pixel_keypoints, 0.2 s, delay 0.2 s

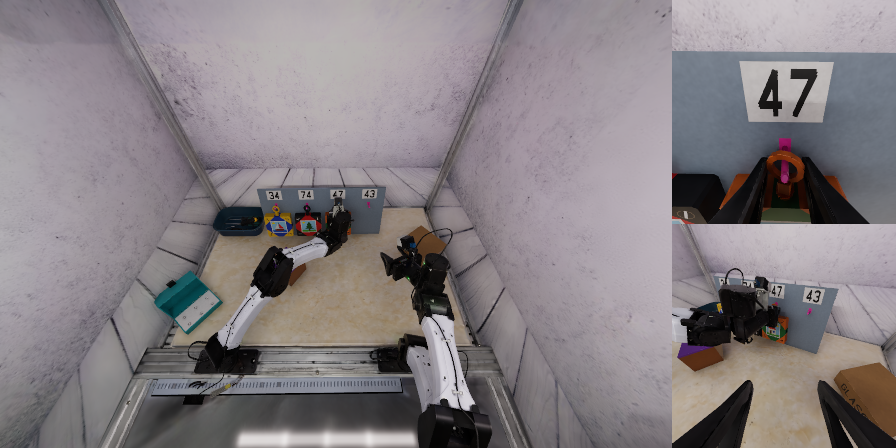R 194 98 763, -41 -47 78, 90 -32 28, 64. L 9 -69 1011, -4 -67 74, 100 -5 1, 33. Camera 893, 0 -66 -75

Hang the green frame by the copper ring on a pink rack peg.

R579576500544550498566535502 L503504501510477501493478501
